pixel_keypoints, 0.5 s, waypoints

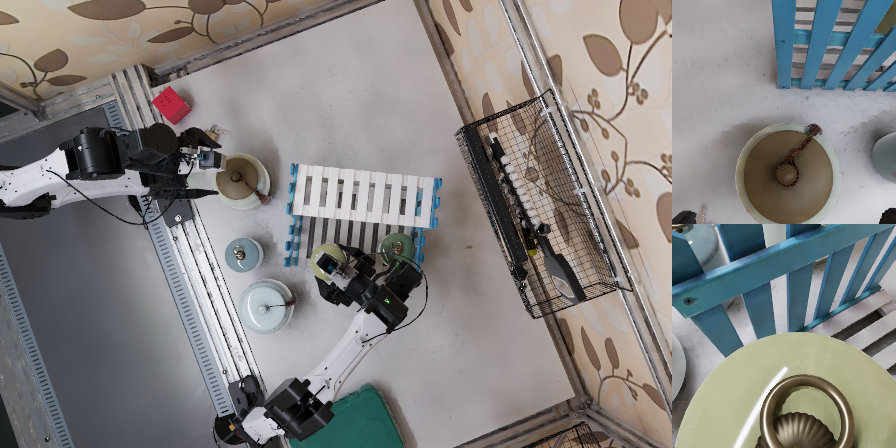R -10 90 1167, -59 -44 68, 62 -79 2, 81. L -255 -113 1075, 66 8 74, -6 100 -5, 90. Camera 1296, 0 -5 -100

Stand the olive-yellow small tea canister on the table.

R526657505488617504508591505 L325404500376460500380378500
